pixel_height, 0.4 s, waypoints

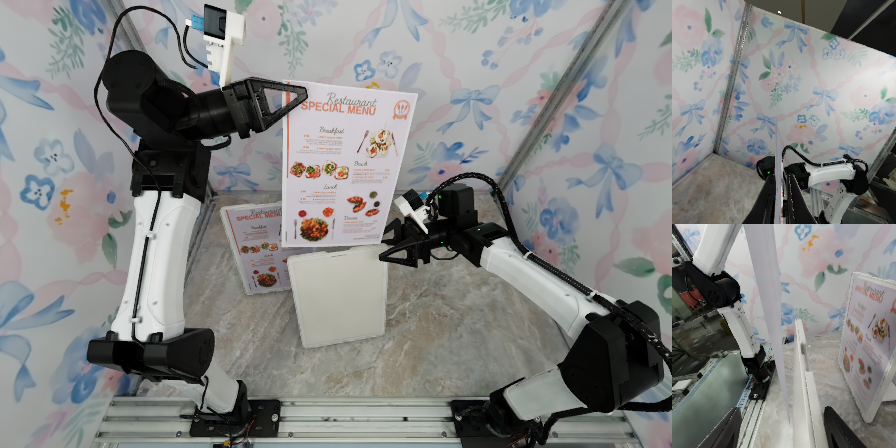R 98 492 332, -97 8 -23, -18 36 91, 59. L -55 189 392, 97 -13 20, 15 -33 -93, 8. Camera 797, 0 78 63, 100 0 0

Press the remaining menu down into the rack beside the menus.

R383239324500503499501 L298097599509502501492
